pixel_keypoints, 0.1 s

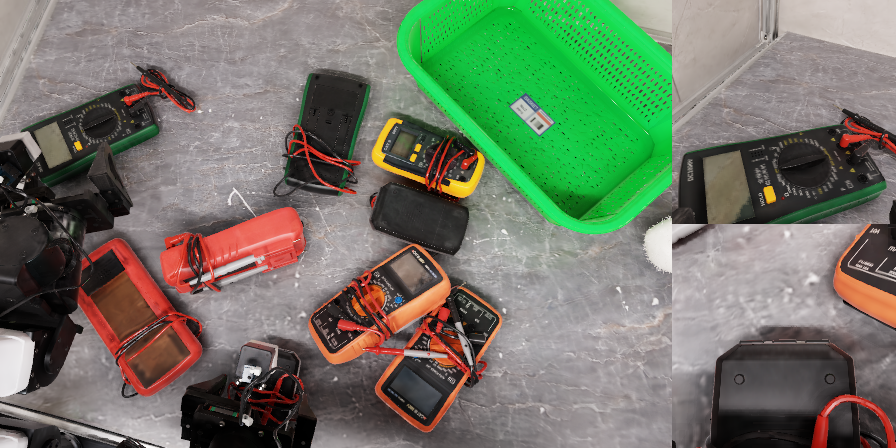R -86 198 675, 14 -35 93, 97 23 -6, 88. L -327 -76 710, -13 -84 53, 98 -18 -4, 88. Camera 750, 0 -29 -96

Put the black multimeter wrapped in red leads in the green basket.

R398860526384739523472772523 L221534500
